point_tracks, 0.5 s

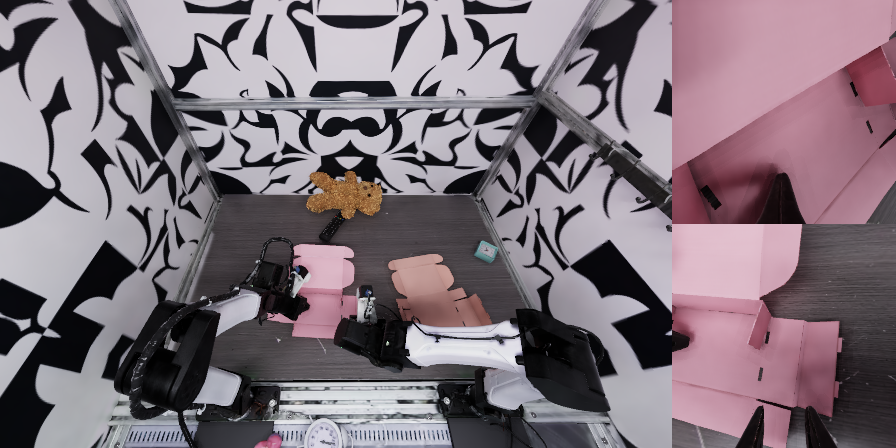R 60 271 723, -18 -1 98, 98 3 18, 30. L -94 260 797, 57 36 74, 75 14 -65, 0. Camera 802, 0 -62 -78
0: (370.2, 338.0, 0.605)
1: (348.6, 319.4, 0.719)
2: (365.5, 318.7, 0.728)
10: (277.8, 301.8, 0.708)
11: (308.3, 307.8, 0.790)
12: (304.0, 305.6, 0.803)

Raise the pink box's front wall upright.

0: (391.1, 339.5, 0.606)
1: (353.0, 328.6, 0.694)
2: (367.4, 330.6, 0.718)
10: (277.6, 302.7, 0.712)
11: (306.6, 308.8, 0.797)
12: (302.2, 306.7, 0.810)
